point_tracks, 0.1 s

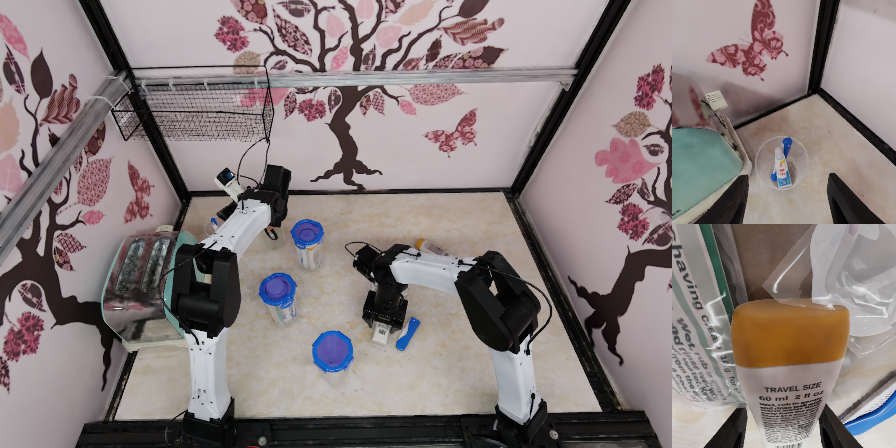R 118 265 901, -4 77 63, 95 22 -22, 51. L -284 -43 922, -80 -6 60, 49 -66 57, 59. Camera 875, -1 -64 -77
0: (387.9, 296.5, 0.825)
1: (368.4, 322.4, 0.909)
2: (395.3, 330.3, 0.893)
10: (258.6, 209.2, 0.850)
11: (238.3, 198.5, 0.945)
12: (218.5, 217.3, 0.899)

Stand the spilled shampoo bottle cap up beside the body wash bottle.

0: (388.7, 296.8, 0.828)
1: (369.6, 322.9, 0.911)
2: (396.2, 330.8, 0.895)
10: (258.6, 209.2, 0.850)
11: (238.4, 198.4, 0.945)
12: (218.3, 217.5, 0.899)
